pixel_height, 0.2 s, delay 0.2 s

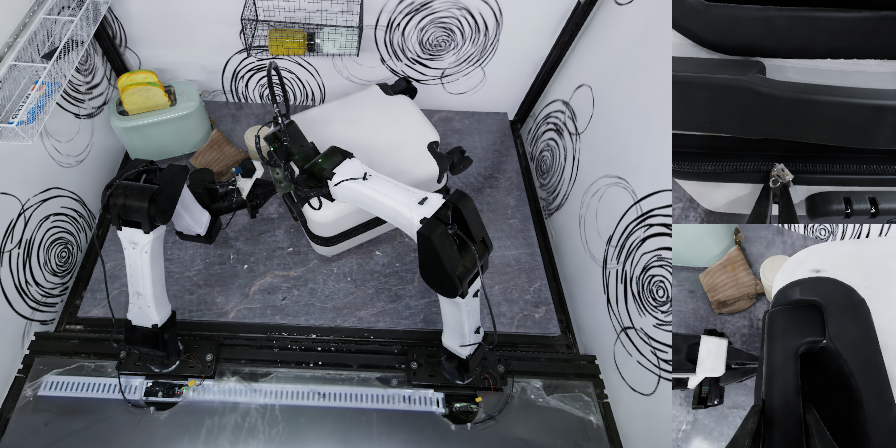R -95 700 555, -31 71 63, 91 3 41, 29. L -137 816 593, 89 10 44, 44 -1 -90, 6. Camera 894, 1 86 51, 100 -2 0

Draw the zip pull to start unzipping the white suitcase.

R289169195500500496471 L281201088499503503494
